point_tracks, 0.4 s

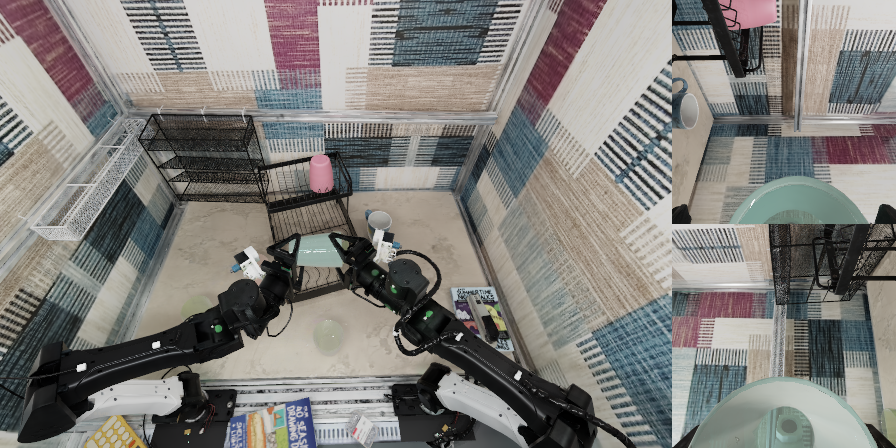R -1 55 659, -73 -54 43, 0 62 78, 77. L -87 62 664, 41 -70 58, 0 -64 -77, 93. Camera 882, -1 -63 -78
0: (377.1, 281.6, 0.608)
1: (335.3, 235.8, 0.621)
2: (335.5, 259.9, 0.697)
10: (269.0, 296.0, 0.594)
11: (295.3, 236.5, 0.621)
12: (300.2, 264.6, 0.707)

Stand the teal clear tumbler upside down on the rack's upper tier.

0: (377.0, 281.7, 0.608)
1: (335.1, 241.8, 0.639)
2: (335.4, 255.6, 0.682)
10: (268.8, 295.0, 0.594)
11: (296.5, 243.6, 0.642)
12: (299.2, 256.9, 0.683)
